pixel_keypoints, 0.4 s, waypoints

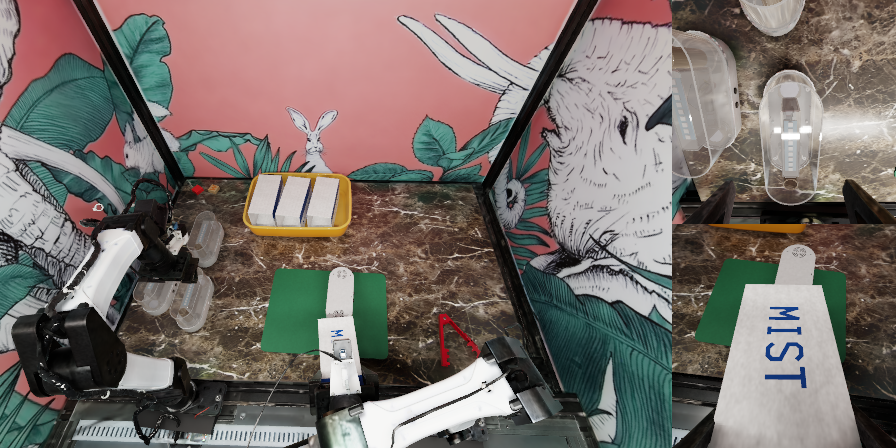R 10 297 630, -7 -15 99, 100 -6 7, 79. L -401 140 814, -1 54 84, 100 3 0, 80. Camera 878, 0 -60 -80

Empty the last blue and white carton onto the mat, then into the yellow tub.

R520769490477706470523679486 L322550500364583500322581500
